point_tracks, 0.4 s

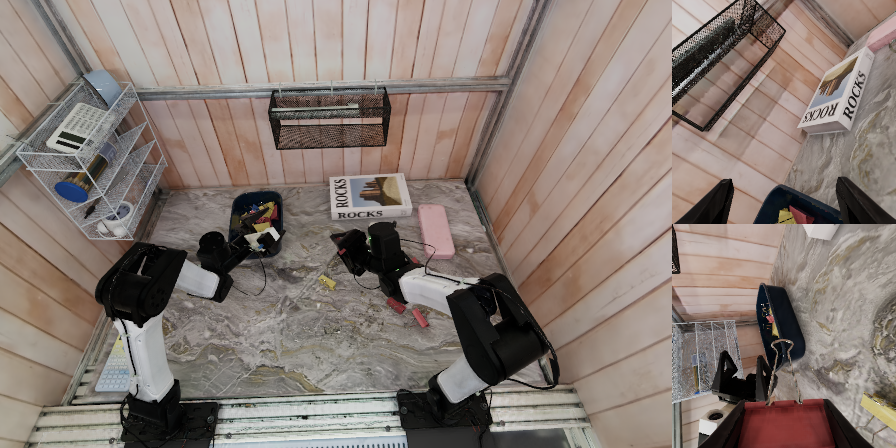R 6 56 875, -65 -23 73, 34 77 54, 50. L -175 -5 919, 66 -61 43, 51 79 34, 72. Camera 857, -2 -64 -77
0: (371.1, 259.0, 0.788)
1: (333.9, 235.3, 0.856)
2: (342.6, 254.7, 0.894)
10: (239.2, 250.2, 0.867)
11: (282.4, 235.1, 0.934)
12: (263.6, 209.1, 0.903)

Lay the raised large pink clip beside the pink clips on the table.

0: (385.3, 264.5, 0.777)
1: (354.1, 243.0, 0.870)
2: (366.0, 259.2, 0.896)
10: (243.6, 252.8, 0.870)
11: (281.0, 235.2, 0.957)
12: (256.8, 213.9, 0.942)
